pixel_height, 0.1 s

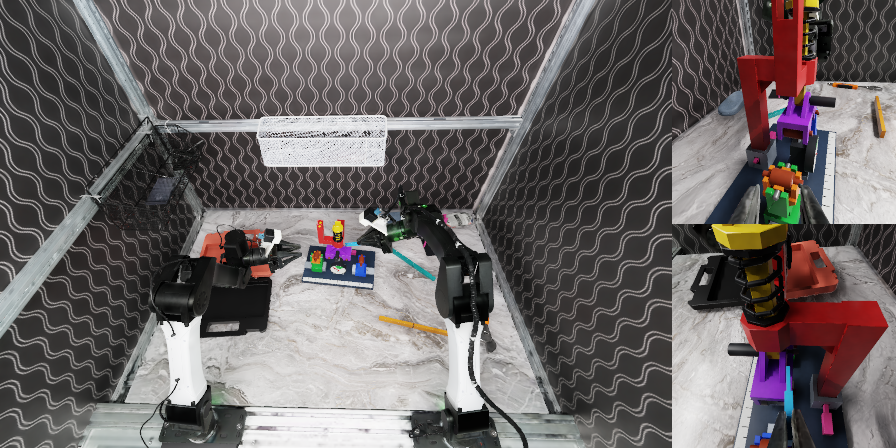R 61 706 545, -89 45 5, 6 2 100, 5. L -144 740 536, 98 5 19, 19 3 -98, 28. Camera 870, -2 75 66, 100 3 0

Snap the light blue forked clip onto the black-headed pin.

R361241164500500500495 L298254119496503500500
